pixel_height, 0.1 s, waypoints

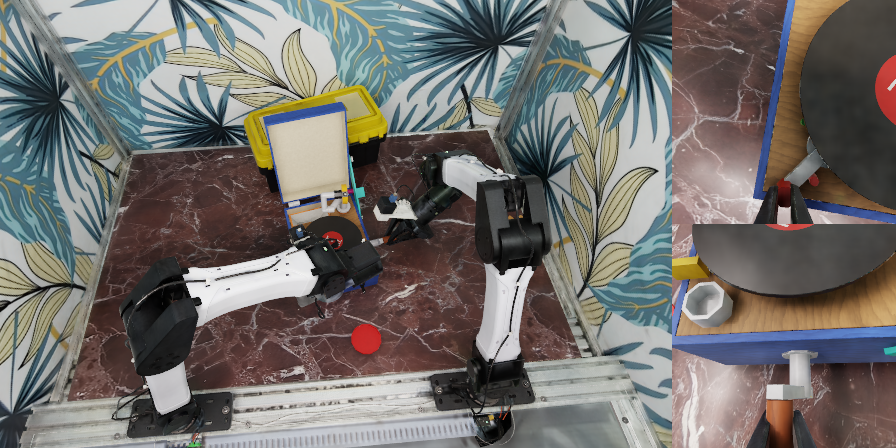R 118 806 485, -66 70 -27, -25 13 96, 15. L -63 772 364, -22 86 46, 90 0 43, 11. Camera 882, -1 84 55, 100 1 0

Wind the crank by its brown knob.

R386225089509503510485 L311287093493502503489
